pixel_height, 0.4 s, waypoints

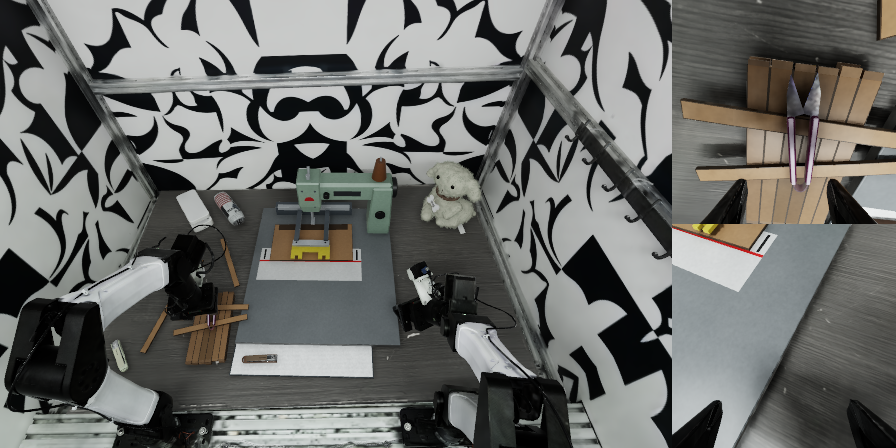R 181 811 406, -37 72 59, 89 10 43, 89. L -355 816 384, -1 100 3, 98 0 17, 55. Camera 875, -1 77 64, 100 2 0

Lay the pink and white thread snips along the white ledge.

R411292094517494500501 L204302079513503498501
